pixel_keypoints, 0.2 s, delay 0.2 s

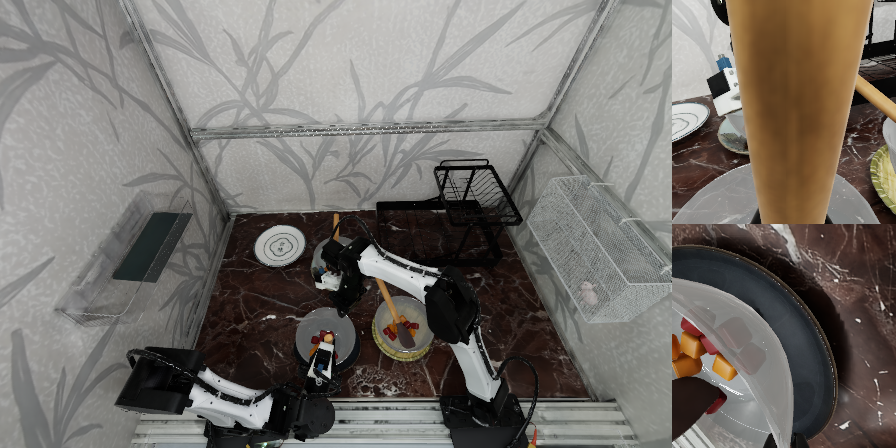R 18 260 857, -19 82 53, 60 -33 73, 6. L -18 300 735, 25 -69 68, 96 23 -12, 17. Camera 904, -4 -66 -75

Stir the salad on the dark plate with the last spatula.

R515589500505635504508629496 L481722556486649558479649552
